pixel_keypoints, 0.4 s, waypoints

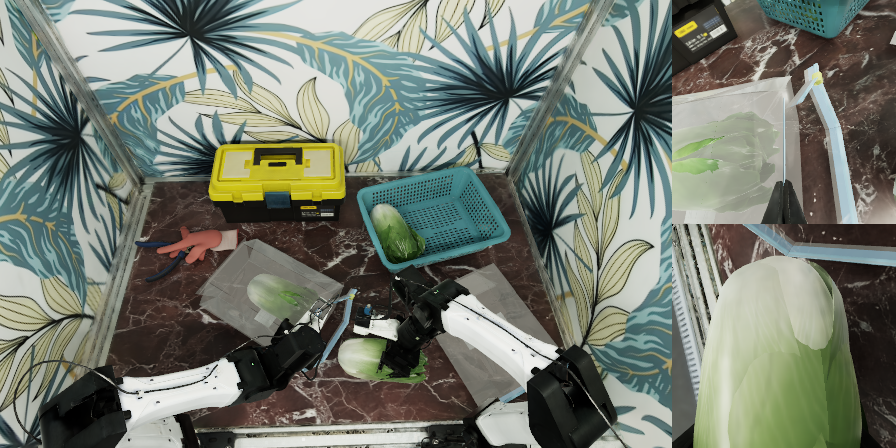R 102 292 881, -48 69 55, 25 -49 84, 73. L -52 222 910, 30 -26 92, 83 55 -12, 1. Camera 996, 1 -56 -83

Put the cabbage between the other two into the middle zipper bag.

R579656500543726503550680497 L455695500479653500474647500
